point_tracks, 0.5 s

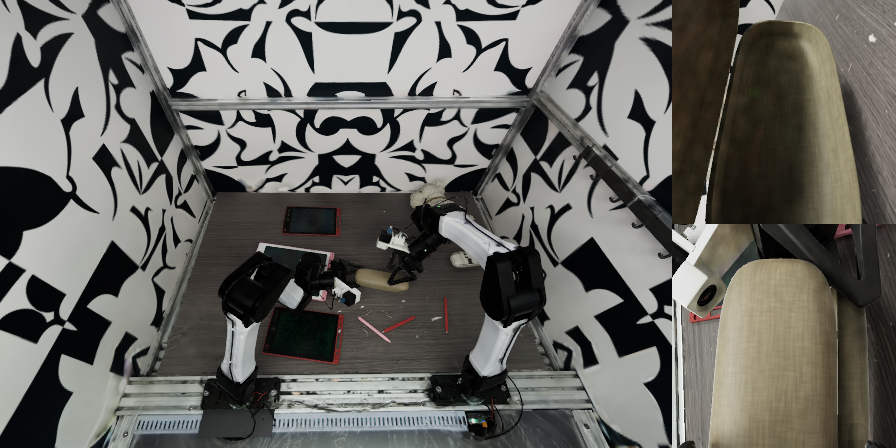R 165 147 842, -64 67 38, 14 -38 91, 78. L 73 168 911, 94 -5 34, -10 91 40, 54. Camera 887, 1 -62 -78
0: (422.0, 247.7, 0.796)
1: (392.2, 283.0, 0.797)
2: (391.0, 265.0, 0.886)
10: (323.2, 280.6, 0.870)
11: (357.3, 285.7, 0.926)
12: (360.4, 266.3, 0.896)

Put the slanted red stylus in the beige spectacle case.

0: (453.2, 244.5, 0.752)
1: (418.4, 276.9, 0.788)
2: (432.4, 266.4, 0.856)
10: (323.6, 279.9, 0.872)
11: (358.2, 280.0, 0.922)
12: (359.2, 270.6, 0.912)
